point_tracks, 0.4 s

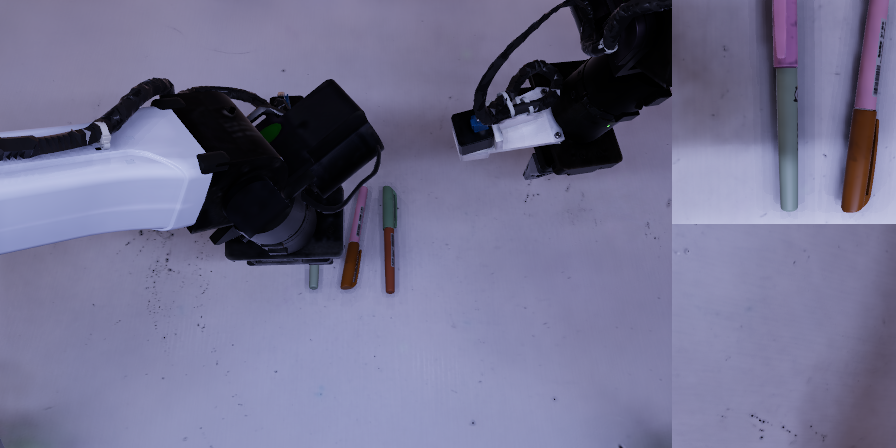R 194 -73 713, -24 29 93, -22 -95 24, 37. L -35 13 691, 11 18 98, 99 -3 -11, 31. Camera 695, 0 -53 -85
0: (597.4, 96.7, 0.601)
1: (536.6, 177.6, 0.706)
2: (520.6, 125.3, 0.720)
10: (276.2, 213.8, 0.574)
11: (325.7, 237.0, 0.688)
12: (274.5, 238.6, 0.693)

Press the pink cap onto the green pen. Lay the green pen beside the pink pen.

0: (597.5, 96.4, 0.601)
1: (536.5, 177.0, 0.706)
2: (520.7, 125.3, 0.719)
10: (265.2, 216.8, 0.543)
11: (336.3, 217.1, 0.653)
12: (284.3, 222.5, 0.665)
